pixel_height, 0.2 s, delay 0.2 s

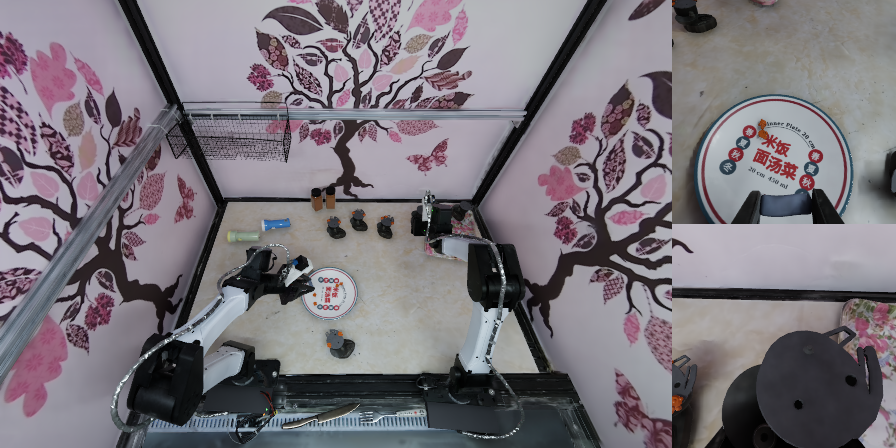R 334 809 679, -6 55 83, 100 2 6, 55. L -78 768 384, 81 53 25, 33 -5 -94, 29. Camera 903, 1 78 63, 100 -1 0

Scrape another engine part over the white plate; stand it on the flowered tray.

R440206085498549498459 L308285135500500500471
